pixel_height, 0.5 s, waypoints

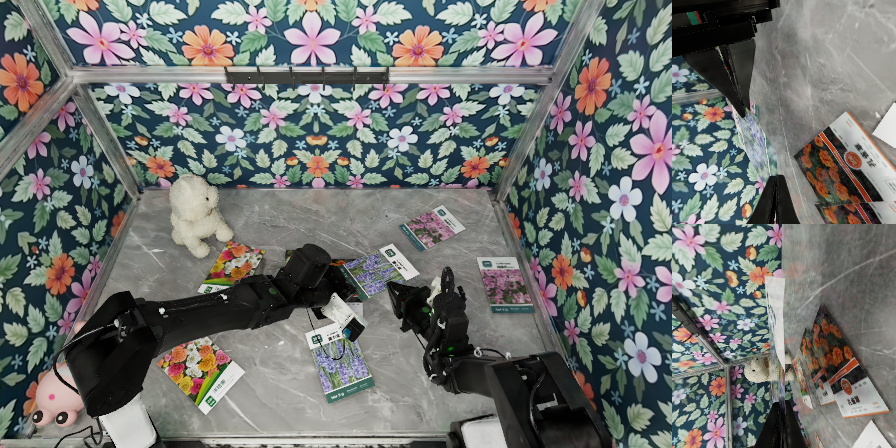R 128 766 445, -50 25 83, 3 96 -27, 3. L 35 749 424, 68 62 39, -53 78 -32, 2. Camera 885, 0 77 63, 100 0 0

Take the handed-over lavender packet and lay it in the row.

R392286119500500500497 L352291135501500501513
